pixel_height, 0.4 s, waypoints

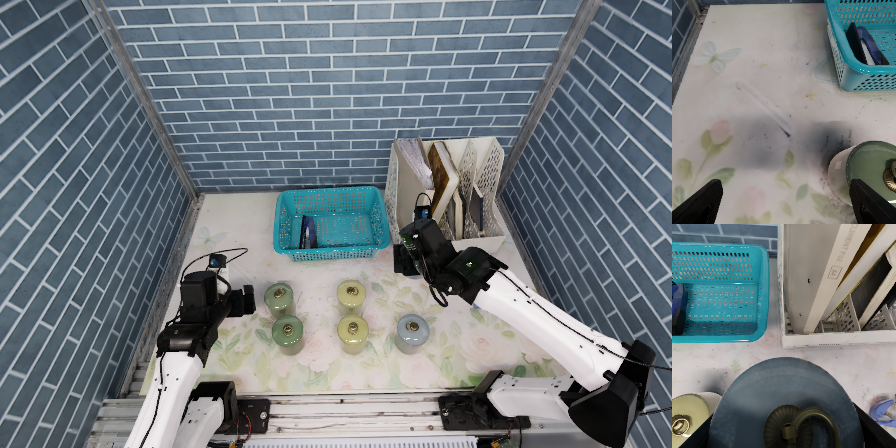R 183 641 433, 1 68 73, 100 -6 5, 80. L -281 734 381, -1 66 75, 100 -1 2, 89. Camera 883, -1 78 63, 100 2 0

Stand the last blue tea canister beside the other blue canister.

R439273227507462508486 L232290149500500500501
